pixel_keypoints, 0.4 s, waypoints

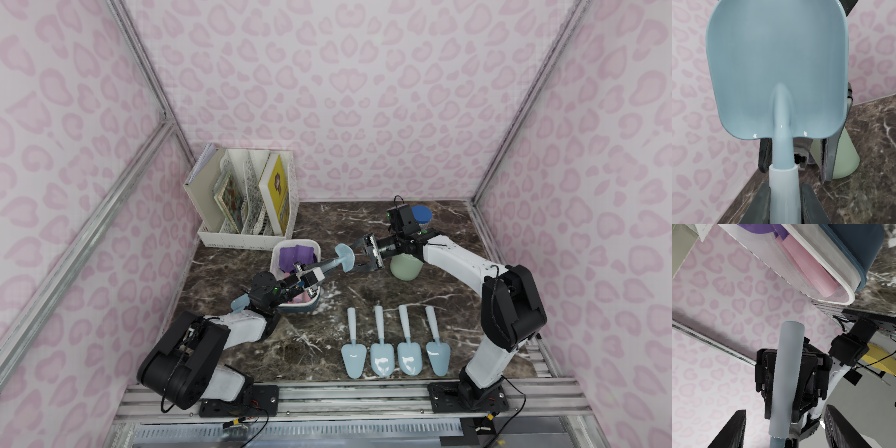R 36 100 797, -94 31 12, 31 95 -5, 47. L -14 114 770, 88 -43 21, 46 88 -9, 20. Camera 894, 1 -64 -77

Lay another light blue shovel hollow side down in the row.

R548531494503532480511570480 L454588487496564471494554466
